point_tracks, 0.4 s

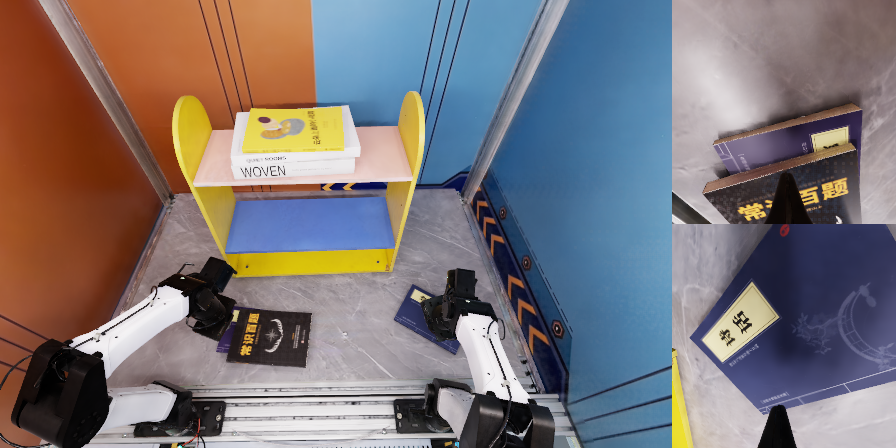R 253 256 846, -10 32 94, 26 92 -28, 0. L -296 273 839, 3 57 82, 33 -78 53, 0. Camera 873, 0 -64 -77
0: (449.0, 316.9, 0.733)
1: (428.1, 314.8, 0.849)
2: (430.6, 322.2, 0.843)
10: (209.5, 310.5, 0.740)
11: (227.6, 322.1, 0.845)
12: (223.7, 329.2, 0.834)

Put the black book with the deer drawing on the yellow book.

0: (449.0, 317.0, 0.733)
1: (428.0, 314.7, 0.849)
2: (430.6, 322.3, 0.843)
10: (210.8, 318.4, 0.755)
11: (225.9, 334.2, 0.851)
12: (221.8, 341.1, 0.839)
